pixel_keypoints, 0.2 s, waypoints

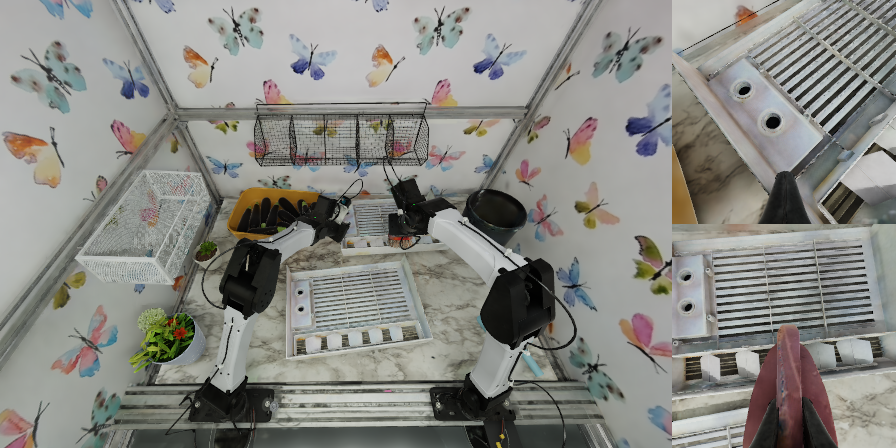R 210 11 817, 6 13 99, 100 -1 -6, 17. L 22 14 933, 44 2 90, 79 47 -39, 0. Camera 802, 0 -63 -77

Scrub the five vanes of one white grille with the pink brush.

R574498503563507501569507502 L491508503507511503503507503
